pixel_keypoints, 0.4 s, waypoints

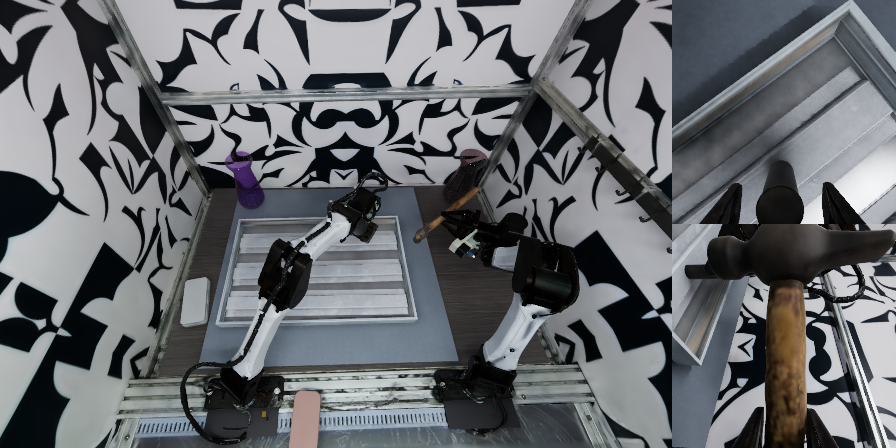R 337 -18 888, -90 -35 26, 2 -61 -79, 25. L 98 24 992, 28 18 94, 82 47 -34, 50. Camera 880, 0 -60 -80

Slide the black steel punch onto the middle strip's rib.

R646512500606494489608488512 L520502507534518508520506504
